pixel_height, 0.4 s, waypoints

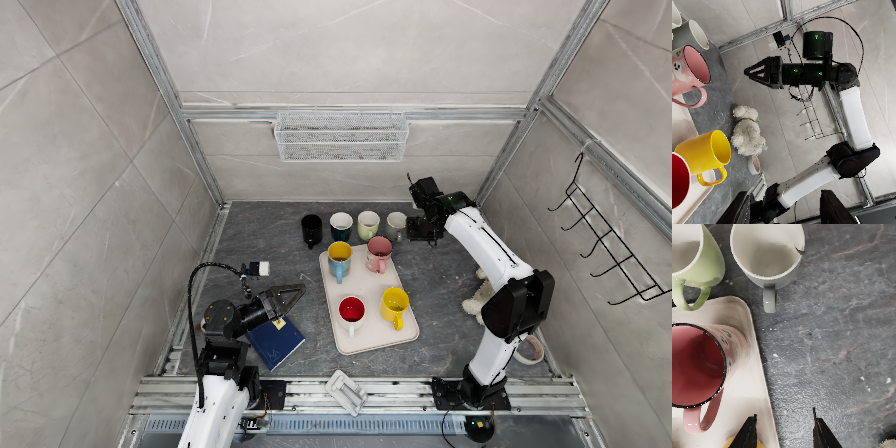R 257 683 521, 1 93 37, 100 -2 0, 34. L -86 617 300, 87 -5 49, 12 -94 -32, 43. Camera 891, 0 77 64, 100 0 0

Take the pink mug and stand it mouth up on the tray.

done
